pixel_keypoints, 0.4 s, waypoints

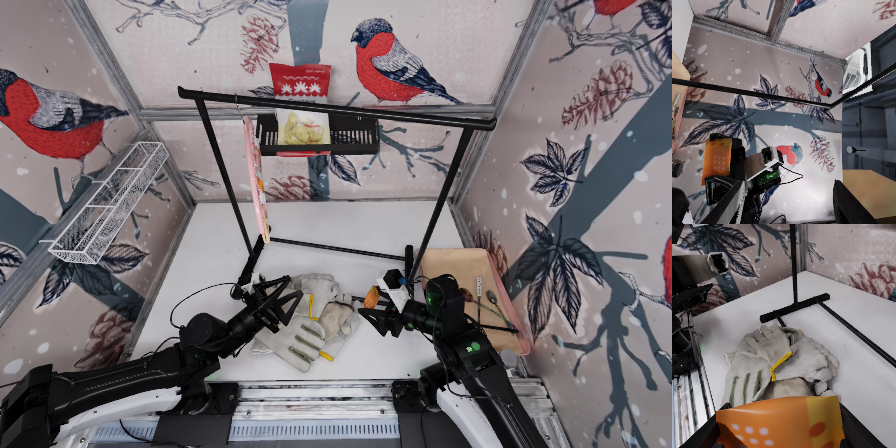R 83 185 672, -81 -13 57, 54 -55 64, 71. L -99 146 622, 78 -59 19, -33 -66 -68, 60. Camera 873, -1 -65 -76

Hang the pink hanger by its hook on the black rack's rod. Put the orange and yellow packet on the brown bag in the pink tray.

R607639545560615615584603575 L413665489462614508463626522
